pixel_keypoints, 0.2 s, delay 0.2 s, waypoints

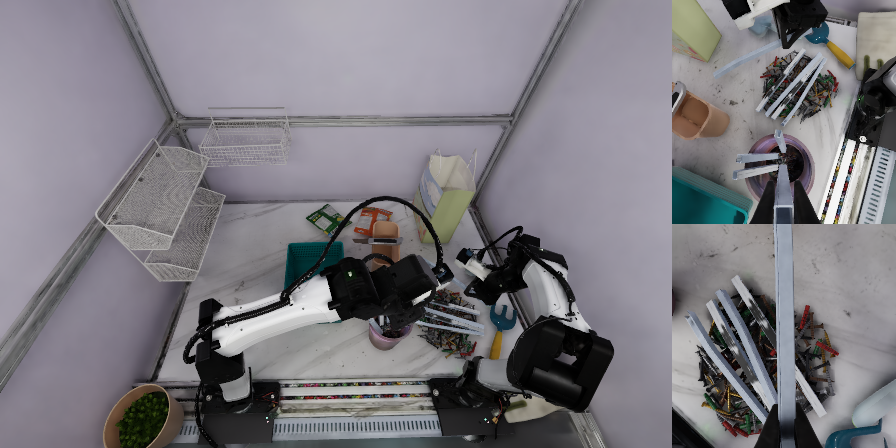R 387 195 803, -33 42 84, 72 -46 51, 9. L 164 169 607, 54 26 80, 37 79 -50, 9. Camera 877, 0 -65 -76

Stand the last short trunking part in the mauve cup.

R660604580626622566626613562 L552610501575619506570606500
